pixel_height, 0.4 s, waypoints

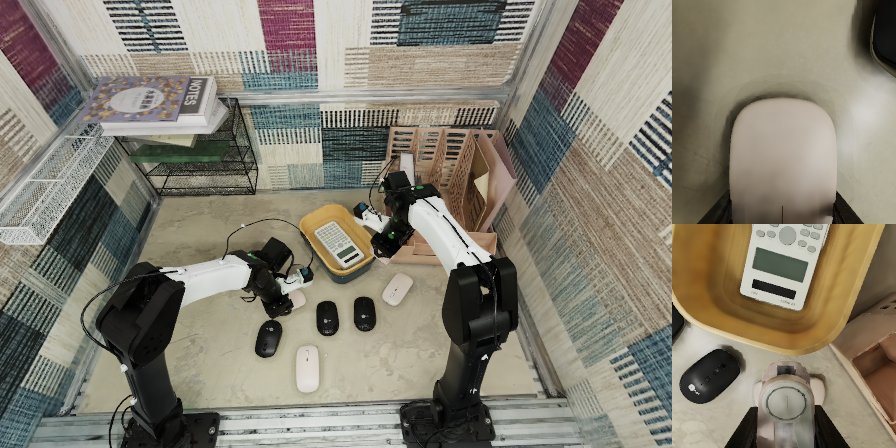R 112 717 498, -22 96 17, 64 1 77, 33. L -158 854 411, 20 98 10, 46 0 -89, 55. Camera 875, -1 78 63, 100 1 0

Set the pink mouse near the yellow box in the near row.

R360239150498493497467 L283303023500500500460
